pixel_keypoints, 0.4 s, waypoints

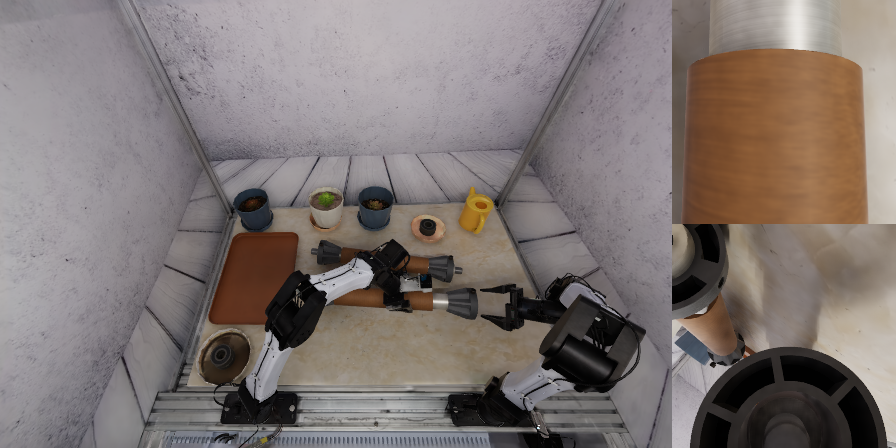R 436 231 845, -70 4 72, -1 100 -7, 67. L 225 235 900, 64 58 51, -14 74 -66, 60. Camera 924, -5 -65 -76

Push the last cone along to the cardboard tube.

R689630509641596508642645508 L551585500572622515572605485
